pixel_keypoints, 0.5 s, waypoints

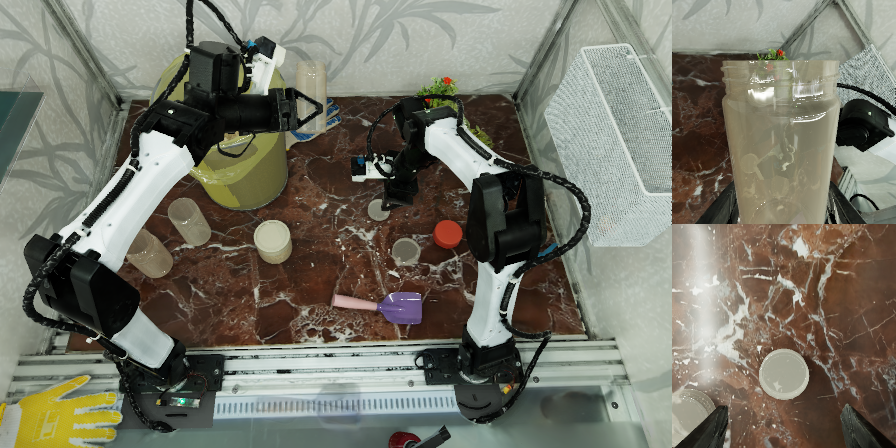R 112 -73 946, -34 45 82, -3 -88 47, 76. L -52 -200 730, 78 -19 60, 62 11 -77, 54. Camera 887, 1 -46 -89

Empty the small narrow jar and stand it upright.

R574408500550482498547425502 L439396532502371537490365490
